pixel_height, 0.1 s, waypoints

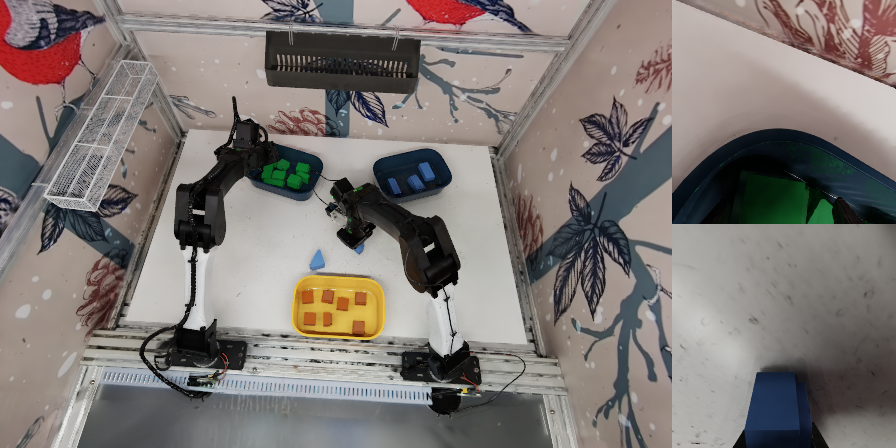R 80 957 455, 1 100 -1, 71 0 70, 23. L -204 921 761, 20 73 66, 93 -35 11, 53. Camera 978, 2 88 48, 100 -2 0

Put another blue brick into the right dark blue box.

R360229091500500500477 L266145107500499500504
